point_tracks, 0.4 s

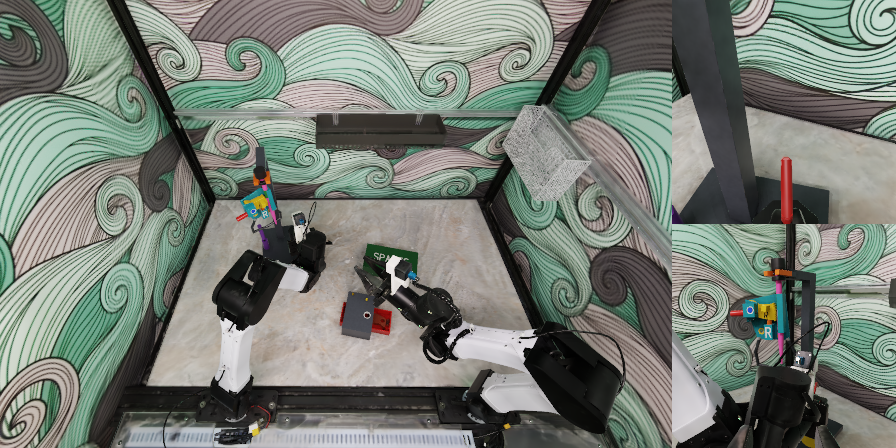R 66 99 707, -76 -62 19, 62 -60 50, 33. L -133 11 973, -41 -60 68, 91 -31 27, 5. Camera 879, 0 -64 -77
0: (403.3, 298.1, 0.683)
1: (356.9, 272.4, 0.693)
2: (369.6, 257.5, 0.720)
10: (308.6, 251.4, 0.891)
11: (299.6, 226.2, 0.977)
12: (292.5, 228.6, 0.970)

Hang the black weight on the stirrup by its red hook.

10: (308.5, 253.3, 0.887)
11: (298.8, 228.2, 0.972)
12: (293.1, 230.1, 0.967)
